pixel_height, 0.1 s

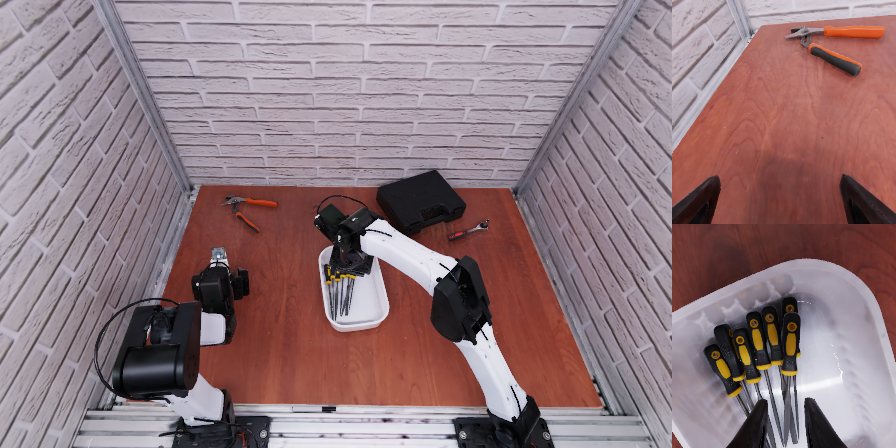R 49 806 496, 4 97 24, 97 2 -24, 25. L -306 831 490, -30 47 83, 95 19 24, 85. Camera 886, 1 78 63, 100 -1 0

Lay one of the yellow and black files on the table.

R355267048505510498501 L222274056
